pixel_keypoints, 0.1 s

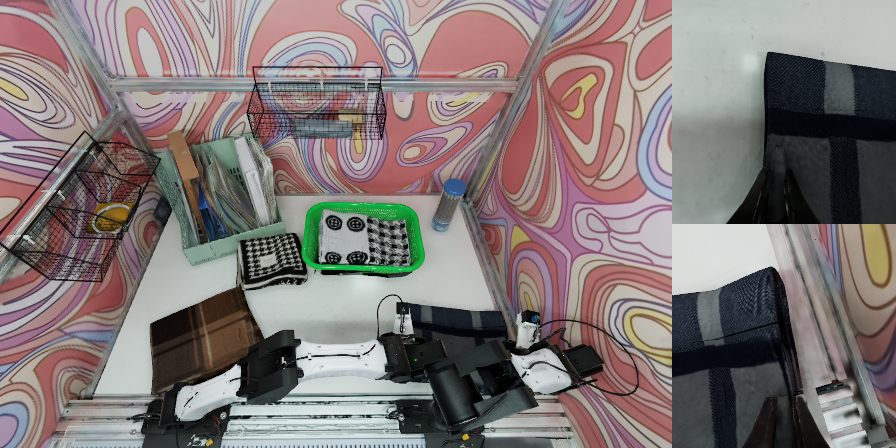R 444 324 804, 11 11 99, 96 24 -14, 10. L 188 311 848, 25 2 97, 97 -4 -25, 9. Camera 888, -1 -63 -78

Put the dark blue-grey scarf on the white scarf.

R696707491667679492675683494 L572693473579666475571666474
